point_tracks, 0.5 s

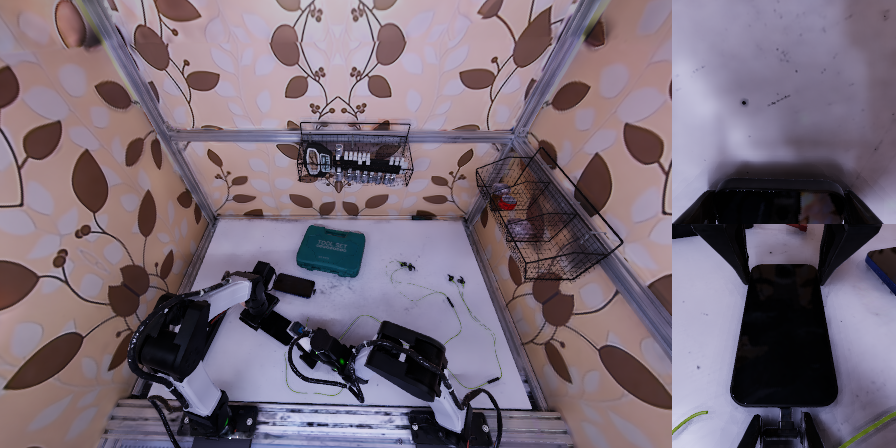R -120 371 849, -73 0 68, 51 -66 55, 18. L -247 314 900, -5 63 78, 50 -66 56, 71. Camera 896, -2 -65 -76
0: (324.7, 352.1, 0.767)
1: (294.9, 345.2, 0.839)
2: (301.9, 334.7, 0.860)
10: (256.6, 302.2, 0.807)
11: (271.8, 305.2, 0.926)
12: (254.1, 328.1, 0.875)

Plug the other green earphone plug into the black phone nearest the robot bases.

0: (320.2, 347.7, 0.758)
1: (290.5, 337.1, 0.829)
2: (294.4, 331.4, 0.840)
10: (258.8, 305.0, 0.804)
11: (272.0, 314.8, 0.907)
12: (262.1, 327.5, 0.878)
